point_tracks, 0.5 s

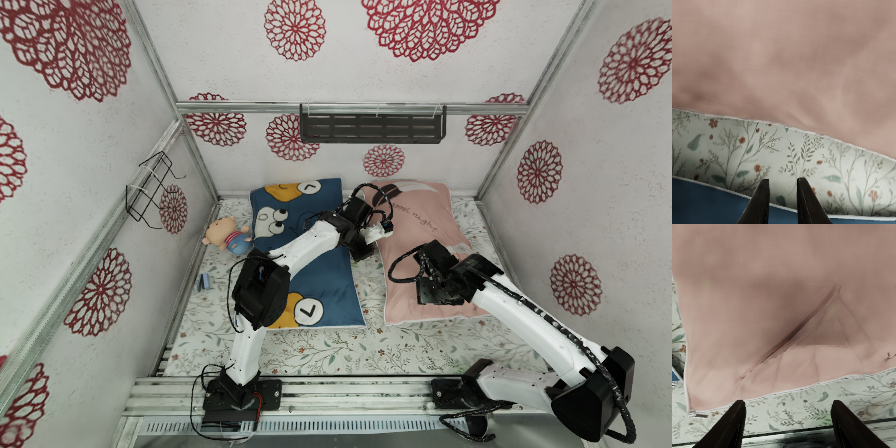R 267 193 773, 9 35 93, 100 -1 -9, 61. L 105 84 902, 49 35 79, 34 76 -55, 20. Camera 892, 1 -64 -77
0: (445.3, 288.0, 0.662)
1: (418.1, 294.0, 0.777)
2: (448.5, 294.3, 0.770)
10: (352.1, 238.6, 0.807)
11: (371.4, 255.5, 0.891)
12: (366.4, 245.3, 0.913)

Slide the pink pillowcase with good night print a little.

0: (463.8, 269.5, 0.679)
1: (435.8, 284.8, 0.789)
2: (471.1, 284.4, 0.776)
10: (332.6, 236.0, 0.795)
11: (354.7, 262.6, 0.866)
12: (344.1, 237.5, 0.919)
